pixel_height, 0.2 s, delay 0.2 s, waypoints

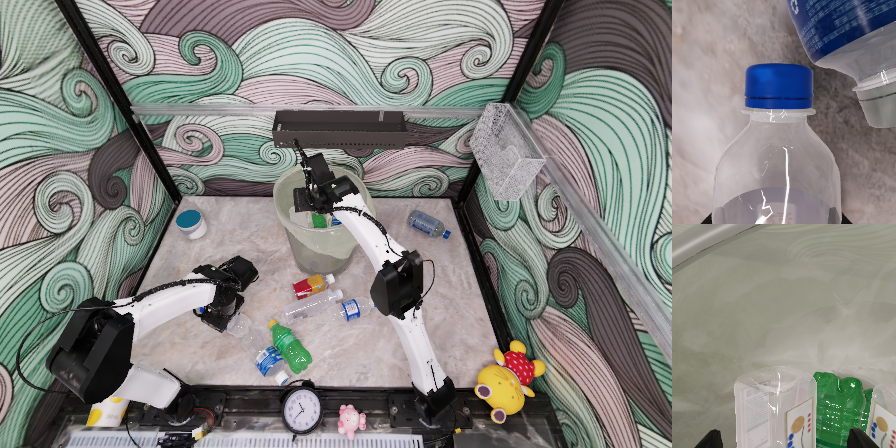R -84 649 637, -35 72 59, 93 20 31, 64. L -318 826 351, -30 95 12, 40 1 92, 55. Camera 879, 0 76 64, 100 0 0

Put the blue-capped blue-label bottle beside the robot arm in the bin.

R317185305510497496499 L224308092499501500493
